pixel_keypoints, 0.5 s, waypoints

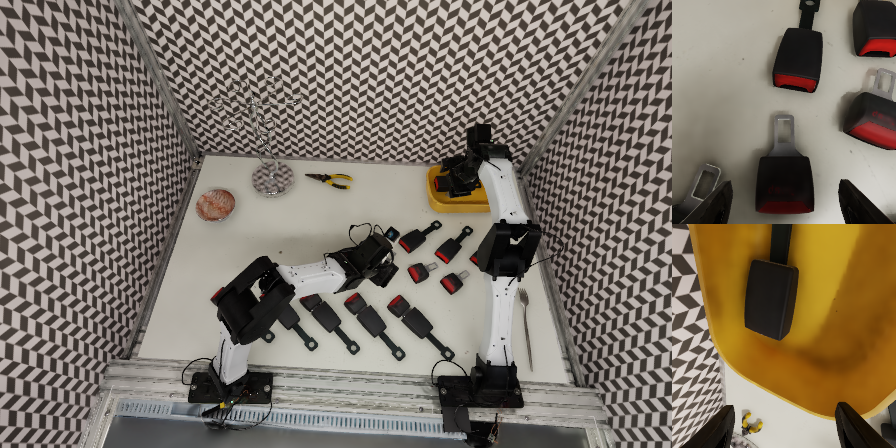R 337 -127 1094, -20 15 97, 18 98 -11, 72. L 129 104 1010, 46 -4 89, 74 58 -35, 71. Camera 971, 0 -53 -85

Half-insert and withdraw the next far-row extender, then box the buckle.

R621430448595442454609478441 L529564500559571499532539501
